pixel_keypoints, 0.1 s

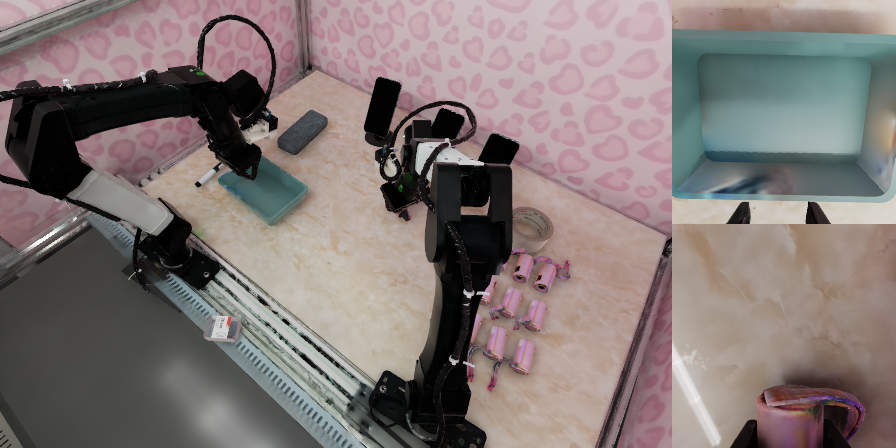R 146 -50 903, -15 32 94, 87 -40 28, 30. L -203 -120 845, 12 46 88, 76 53 -38, 28. Camera 733, 0 -58 -81

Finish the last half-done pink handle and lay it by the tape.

R570410455558453464564447453 L392370500420431499404414502
